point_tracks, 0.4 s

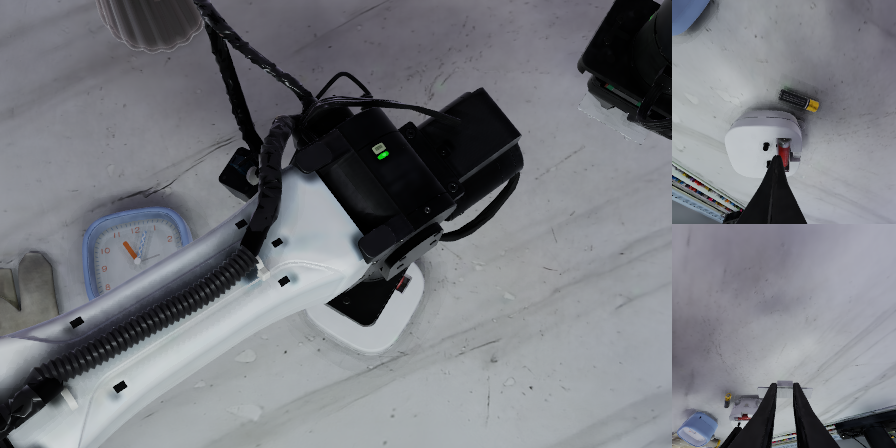R 224 -94 670, 0 18 98, 85 52 -9, 15. L 21 30 694, 0 20 98, 52 -84 17, 0. Camera 753, 0 -19 -98
0: (688.8, 43.0, 0.552)
1: (606.4, 90.7, 0.672)
2: (645.9, 113.6, 0.669)
10: (368.4, 233.4, 0.576)
11: (369.3, 250.8, 0.695)
12: (356.4, 272.0, 0.692)

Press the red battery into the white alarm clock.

0: (688.8, 42.9, 0.552)
1: (614.7, 95.4, 0.671)
2: (637.5, 108.6, 0.670)
10: (369.8, 246.5, 0.618)
11: (363.1, 266.6, 0.737)
12: (350.9, 286.4, 0.732)
